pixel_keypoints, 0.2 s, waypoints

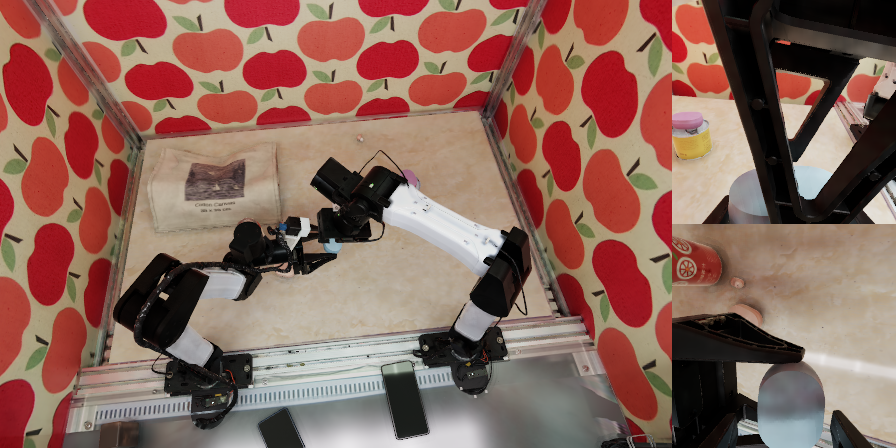R -5 30 868, -31 38 87, 94 -1 33, 55. L -16 47 898, 99 -13 8, 16 83 -53, 59. Camera 977, -2 -48 -88

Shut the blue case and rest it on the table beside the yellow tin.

R513492514480523515514523513 L441541500496549504490513496
